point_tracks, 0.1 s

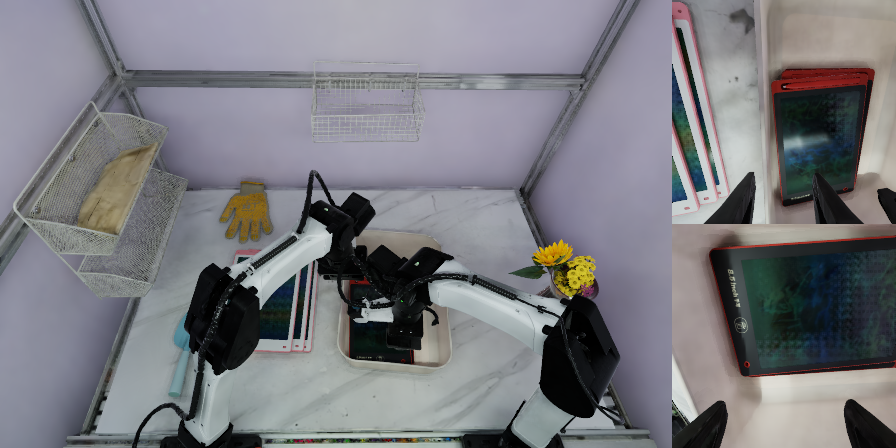R 139 224 831, 0 58 82, 10 -81 58, 81. L 29 120 881, 18 52 84, 98 -3 -19, 40. Camera 895, 1 -63 -77
0: (408.4, 304.2, 0.733)
1: (400.0, 349.9, 0.801)
2: (400.0, 304.9, 0.860)
10: (339.6, 252.6, 0.780)
11: (361.4, 276.1, 0.875)
12: (335.7, 276.2, 0.887)

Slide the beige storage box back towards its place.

0: (408.4, 304.3, 0.733)
1: (400.1, 350.1, 0.801)
2: (400.1, 304.8, 0.860)
10: (336.9, 257.2, 0.781)
11: (356.5, 283.6, 0.874)
12: (330.6, 283.1, 0.883)
